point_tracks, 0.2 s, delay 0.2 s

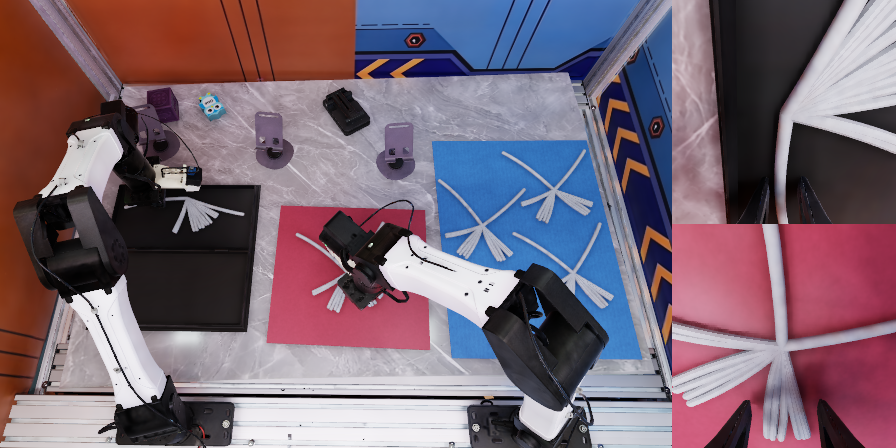R 56 122 858, -5 33 94, 75 -61 25, 47. L -382 -54 956, 3 40 92, 12 91 -40, 21. Camera 863, -2 -40 -92
0: (372.2, 273.0, 0.745)
1: (351.7, 297.9, 0.850)
2: (377.3, 275.5, 0.866)
10: (134.9, 170.6, 0.846)
11: (159.3, 207.4, 0.948)
12: (160.0, 190.5, 0.964)

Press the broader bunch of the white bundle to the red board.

0: (384.2, 266.2, 0.706)
1: (352.0, 287.5, 0.810)
2: (378.1, 264.1, 0.831)
10: (129.4, 159.9, 0.791)
11: (157.9, 198.2, 0.895)
12: (156.3, 180.0, 0.910)
